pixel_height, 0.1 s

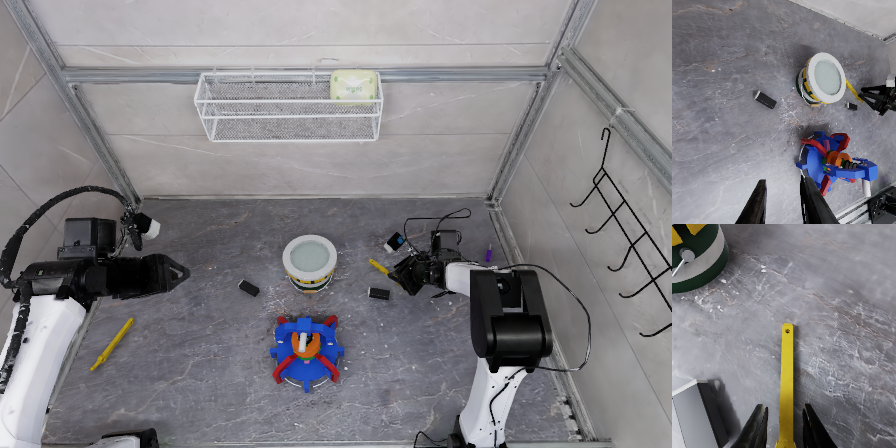R 162 849 561, -53 70 48, 66 -2 75, 26. L -309 636 413, 42 74 53, 89 -45 -7, 23. Camera 885, 0 76 65, 100 0 0

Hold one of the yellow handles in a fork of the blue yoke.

R393274018498502499501 L178275250500500500499
